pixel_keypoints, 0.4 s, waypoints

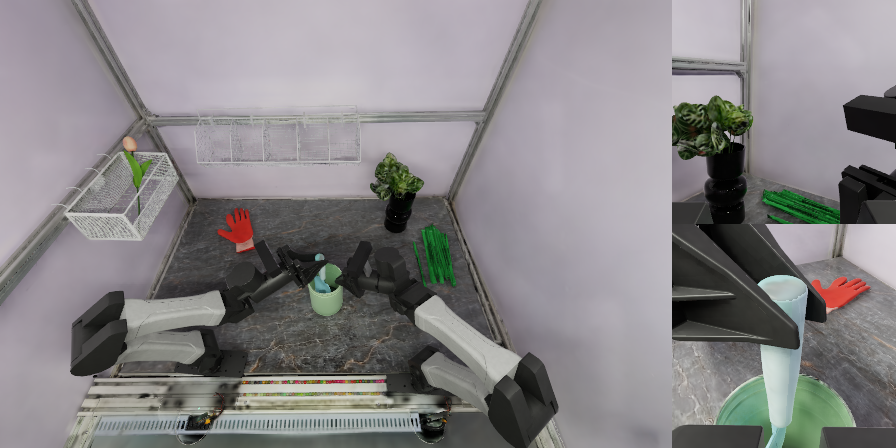R 9 167 793, -84 -7 53, 42 -70 57, 4. L -38 95 742, 83 -52 17, 52 63 -58, 21. Camera 875, -1 -64 -77

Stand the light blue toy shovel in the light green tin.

R541600503501596501506582508 L452601534490569547486562530
